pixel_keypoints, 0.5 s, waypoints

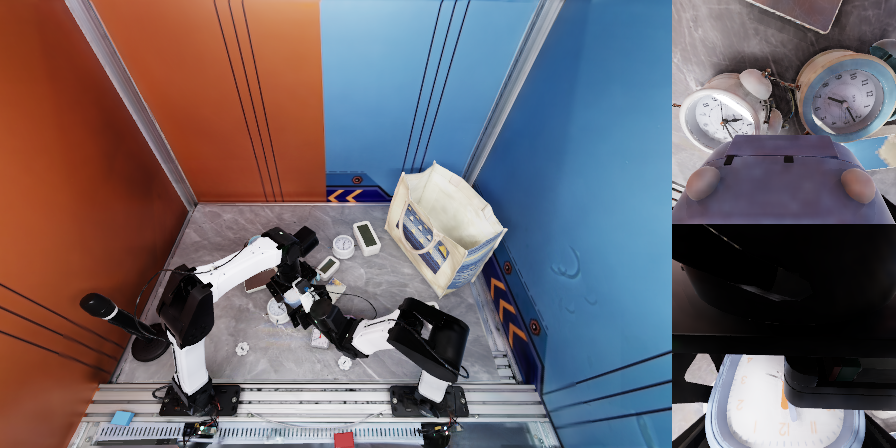R -111 219 848, -62 -32 71, 75 -52 42, 87. L -128 205 864, 2 66 75, 76 -50 41, 94. Camera 901, 0 -65 -76

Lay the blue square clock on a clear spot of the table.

R488641503456619513473599493 L451555456472570465438606458
